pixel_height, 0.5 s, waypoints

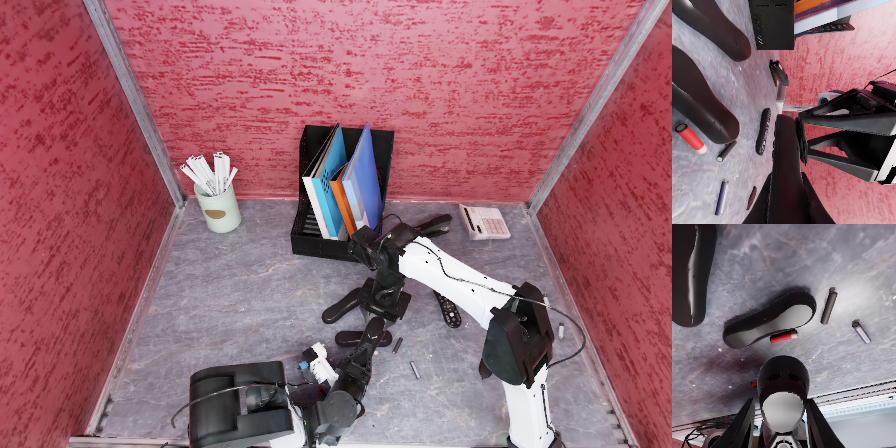R 104 781 375, -9 98 -19, 90 0 -44, 39. L 77 800 314, 46 13 88, 6 -99 11, 20. Camera 910, 1 76 65, 100 -1 0

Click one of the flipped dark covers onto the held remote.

R377322125499500499502 L366352109500500500480
